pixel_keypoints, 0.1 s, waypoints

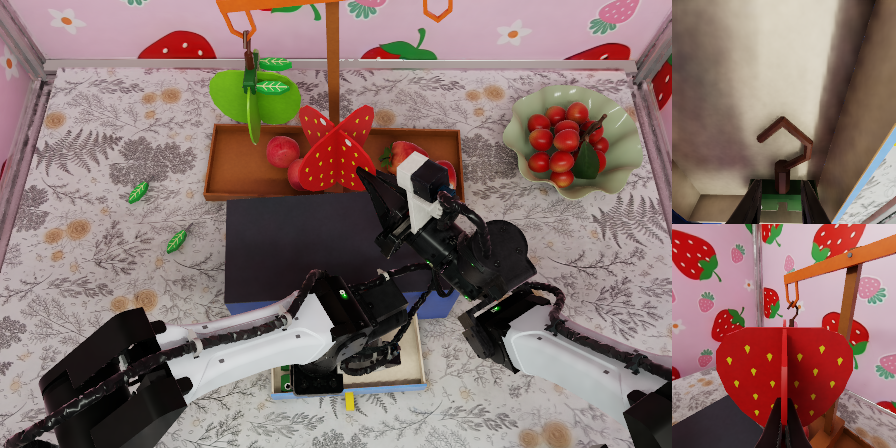R 38 -59 692, -71 -68 19, 70 -65 29, 3. L -40 209 826, -18 44 88, 7 90 -43, 29. Camera 867, -1 -43 -90

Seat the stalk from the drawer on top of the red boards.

R603530499526435500536421499 L483688515473742514471696512
